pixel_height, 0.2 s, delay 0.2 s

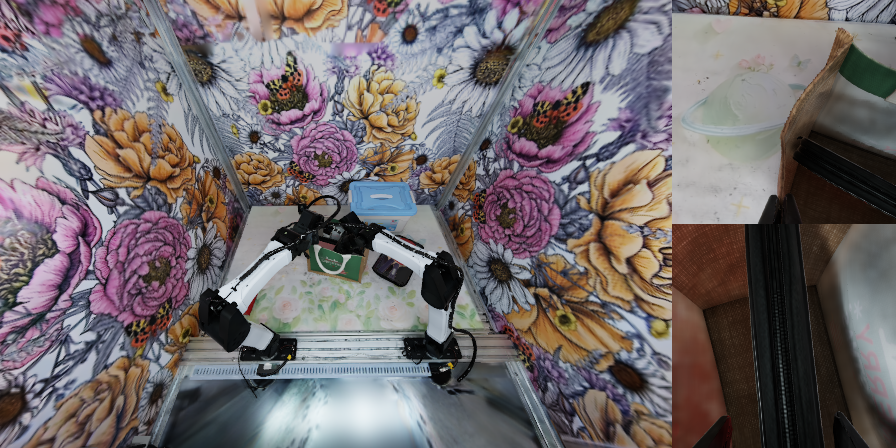R 14 737 497, -44 83 34, 45 -12 88, 56. L -121 644 503, -9 69 72, 99 2 11, 5. Camera 882, 0 76 65, 100 0 0

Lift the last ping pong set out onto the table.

R339247135502501500501 L306233238500500500495
